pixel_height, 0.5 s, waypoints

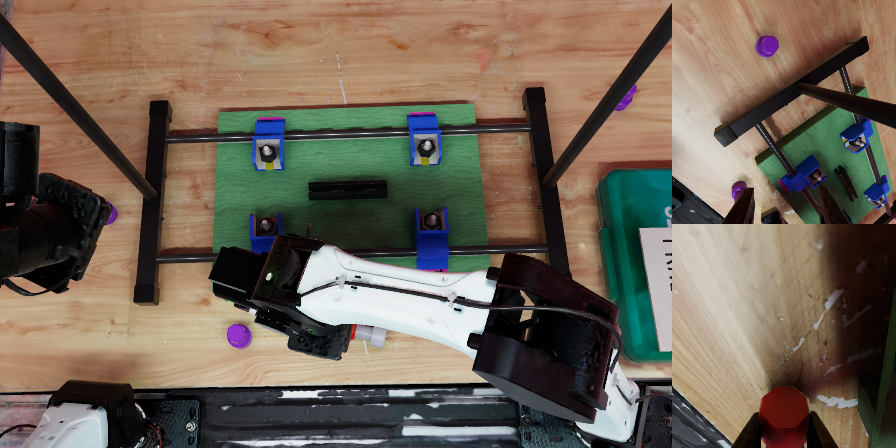R -24 814 133, 17 99 -2, 23 -2 97, 29. L -287 635 213, 3 92 38, 43 -36 83, 37. Camera 846, -3 95 32, 100 3 0

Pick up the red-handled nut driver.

R313247129567518559489 L092227211500500501501
